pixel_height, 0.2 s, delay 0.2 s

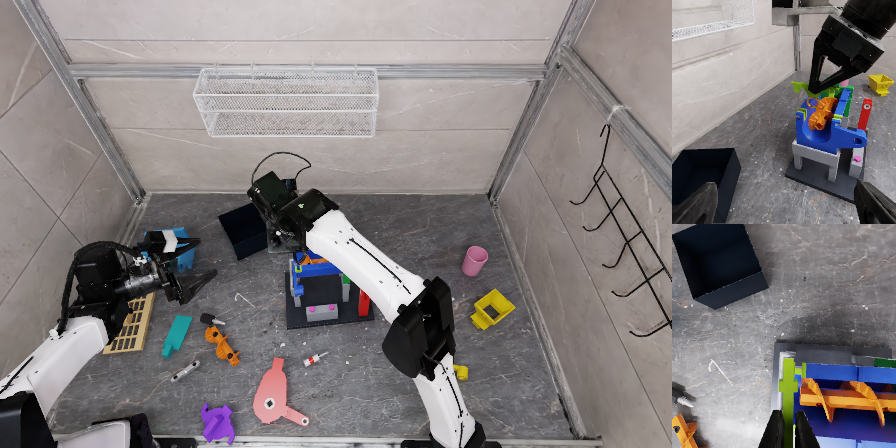R -96 646 500, -13 85 50, 99 6 16, 9. L -279 632 441, 83 14 55, 54 8 -84, 88. Camera 873, 0 76 65, 100 0 0

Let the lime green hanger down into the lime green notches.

R296245218497504494491 L190272222489489502501
